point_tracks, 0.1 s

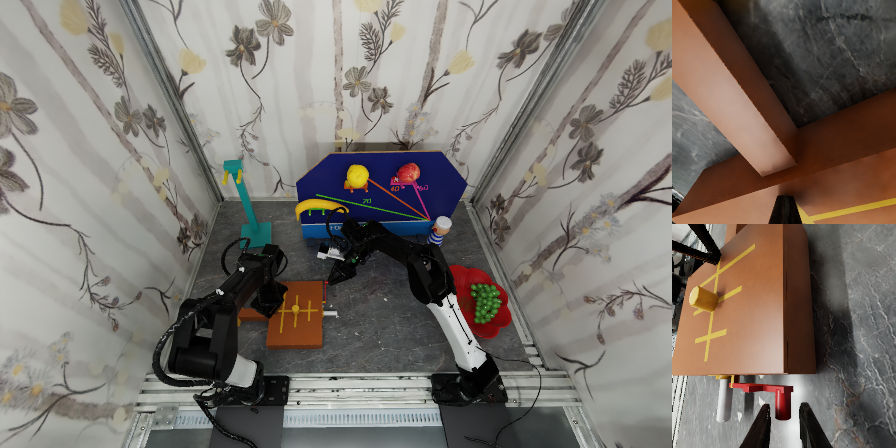R -14 197 946, -65 74 19, -2 -26 97, 19. L -194 273 866, 3 70 71, 49 -63 60, 0. Camera 912, 1 -63 -78
0: (354.8, 256.0, 0.924)
1: (331.9, 283.4, 0.927)
2: (331.9, 278.2, 0.965)
10: (266.8, 290.1, 0.780)
11: (276.8, 307.4, 0.872)
12: (272.8, 312.6, 0.860)

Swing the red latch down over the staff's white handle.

0: (353.9, 256.9, 0.923)
1: (331.0, 283.9, 0.930)
2: (331.0, 279.6, 0.960)
10: (269.0, 293.2, 0.802)
11: (278.5, 310.6, 0.892)
12: (274.5, 315.7, 0.880)
